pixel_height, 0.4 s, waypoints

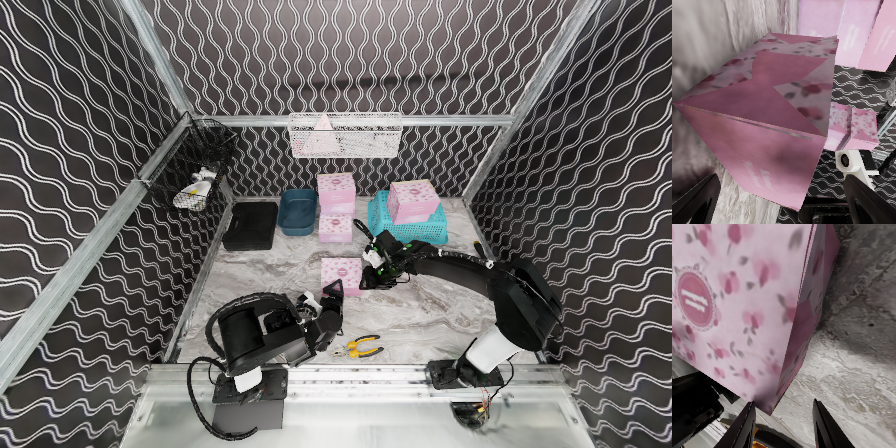R 104 728 319, -44 90 -2, 88 44 20, 40. L 9 743 304, 32 30 90, 1 -95 32, 93. Camera 799, 0 78 63, 100 0 0

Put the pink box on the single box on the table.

R368287070500500499501 L340292057500501499501
